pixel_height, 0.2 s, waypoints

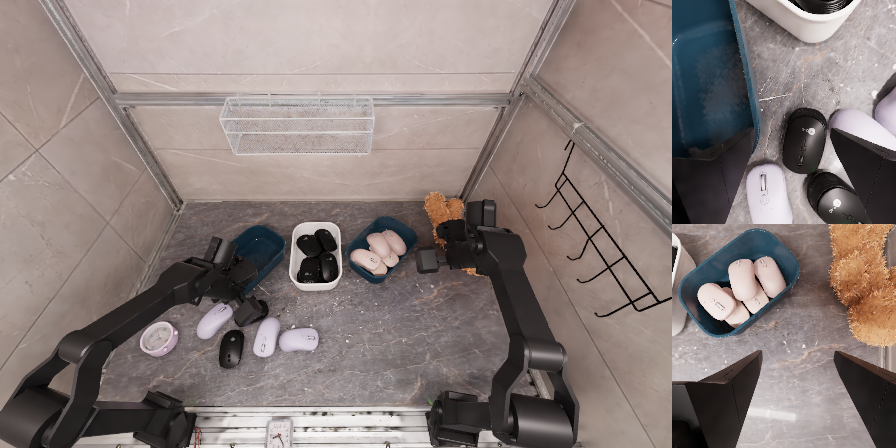R 281 608 393, -5 88 47, 99 0 11, 65. L -245 708 345, 22 92 32, 66 10 -75, 69. Camera 803, 0 76 65, 100 0 0

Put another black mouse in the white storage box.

R443260195500500500501 L244301087502511501501
